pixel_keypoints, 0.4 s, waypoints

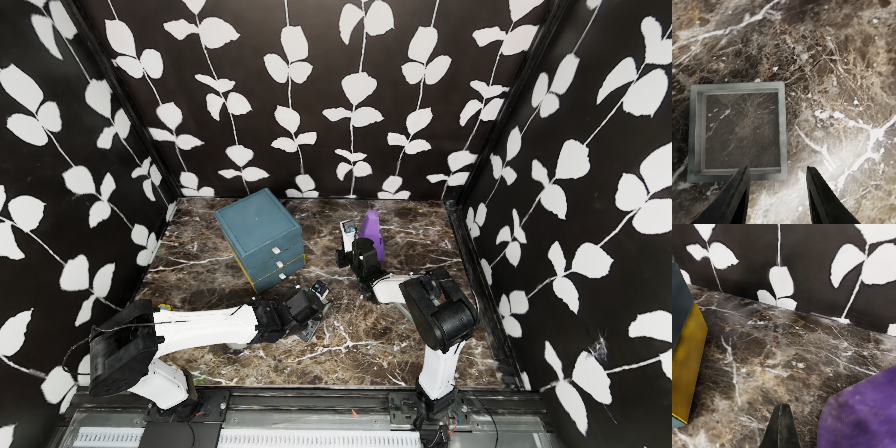R 22 54 965, -36 -47 81, 93 -28 25, 0. L -72 266 847, 30 20 93, 81 47 -36, 42. Camera 904, 2 -64 -77

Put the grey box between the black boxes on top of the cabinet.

R522560499502531500510527503 L458646505486649503467628506
